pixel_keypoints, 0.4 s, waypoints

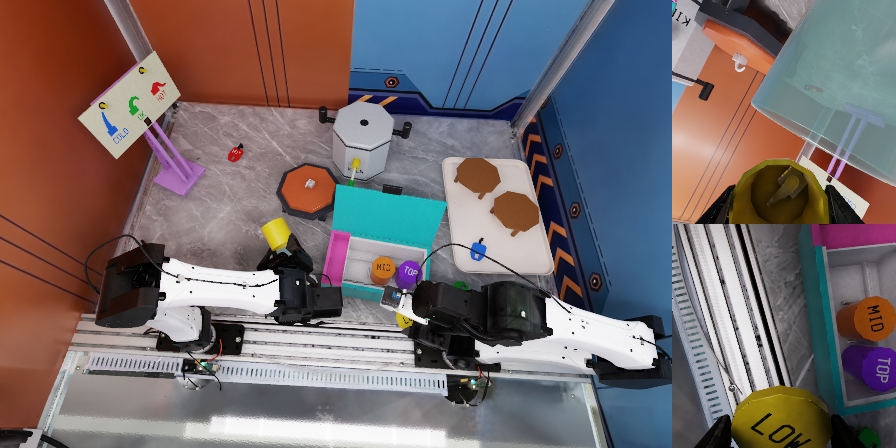R 154 188 734, -39 23 89, 32 -87 37, 58. L -119 48 819, -17 -64 75, -82 51 25, 56. Camera 913, 2 -46 -89

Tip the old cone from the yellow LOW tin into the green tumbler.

R615638500570664502580613498 L453603523435542497461525502
